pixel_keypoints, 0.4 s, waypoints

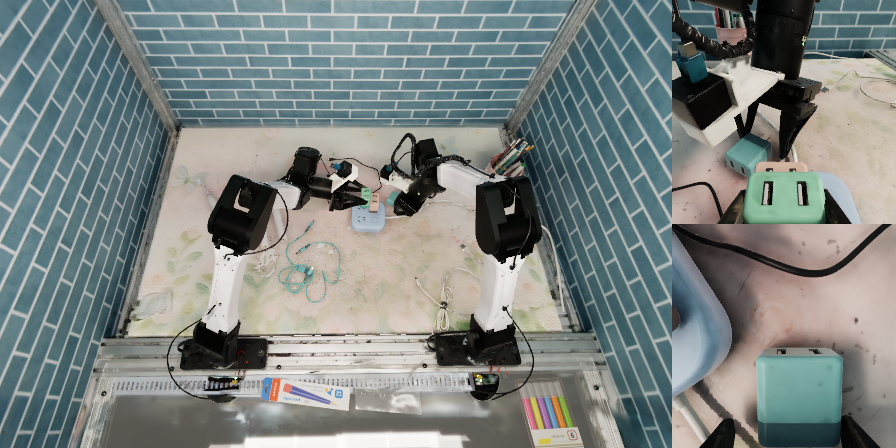R 196 -60 1075, -28 30 91, 55 -72 41, 61. L 75 -79 1004, 98 16 14, -7 86 -50, 41. Camera 930, 1 -49 -87

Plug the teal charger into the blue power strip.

R583443507555482506570451508 L485446500527461511527452490
